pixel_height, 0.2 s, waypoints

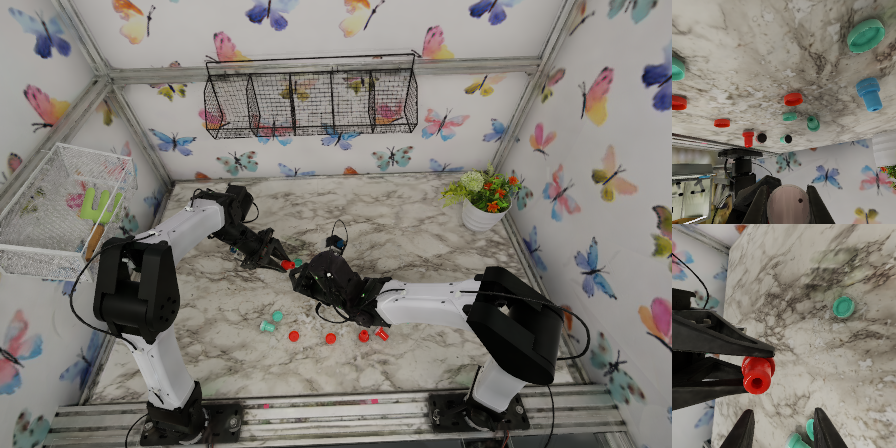R -95 681 378, -64 54 56, 66 75 4, 38. L -140 686 416, 67 73 -14, 31 -11 94, 26. Camera 808, -1 78 62, 100 1 0

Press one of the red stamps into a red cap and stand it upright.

R298268147506506509499 L283264122500500500474
